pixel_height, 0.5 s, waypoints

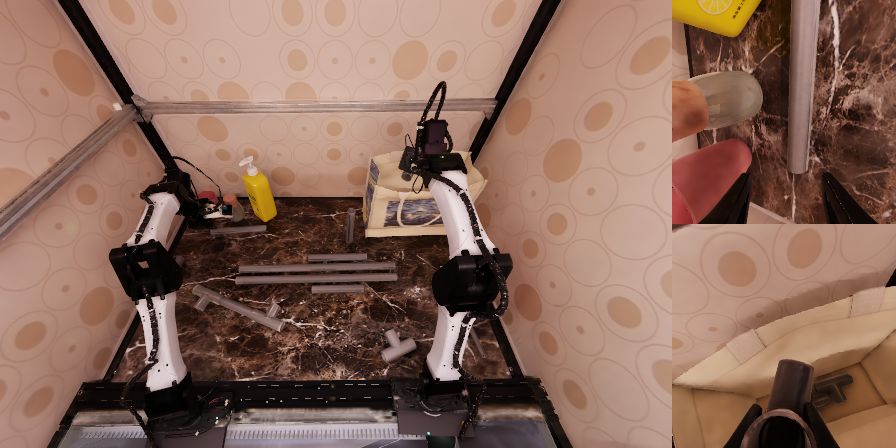R 244 462 637, 12 54 83, 95 16 -25, 31. L -449 698 595, 14 91 38, 10 37 -92, 51. Camera 795, 0 77 64, 100 -1 0

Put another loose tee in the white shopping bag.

R416160323504508480469 L215225079493500500499
